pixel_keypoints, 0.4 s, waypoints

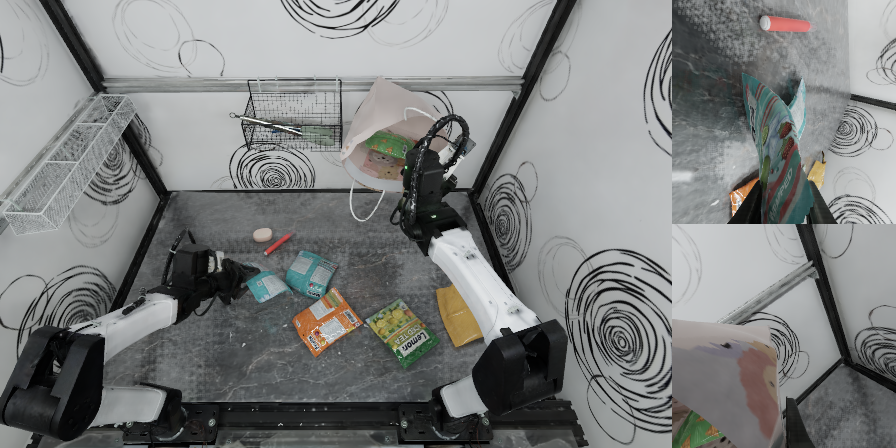R 227 -146 736, 44 -62 65, 78 62 6, 3. L -218 138 876, 61 -6 79, 39 -84 -36, 28. Camera 879, 0 -64 -77

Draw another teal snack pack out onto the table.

R587447499598399500604406499 L379599517423568505415599520
